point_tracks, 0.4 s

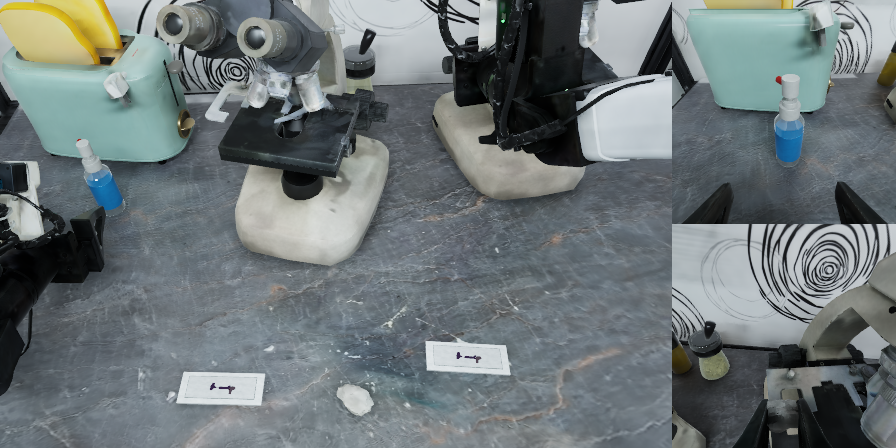R 181 -212 640, 1 -55 84, 99 -13 -9, 23. L -333 -10 653, 4 -58 82, 100 1 -4, 72. Camera 553, -2 -66 -75
0: (511.3, 82.1, 0.540)
1: (466.7, 53.1, 0.642)
2: (502.2, 47.6, 0.638)
10: (16.2, 280.2, 0.555)
11: (104.1, 216.4, 0.651)
12: (31.8, 215.5, 0.654)

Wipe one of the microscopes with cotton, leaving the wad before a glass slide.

0: (514.8, 69.7, 0.523)
1: (473.5, 38.7, 0.623)
2: (503.9, 34.2, 0.620)
10: (16.0, 280.3, 0.555)
11: (103.9, 216.6, 0.651)
12: (31.8, 215.7, 0.654)
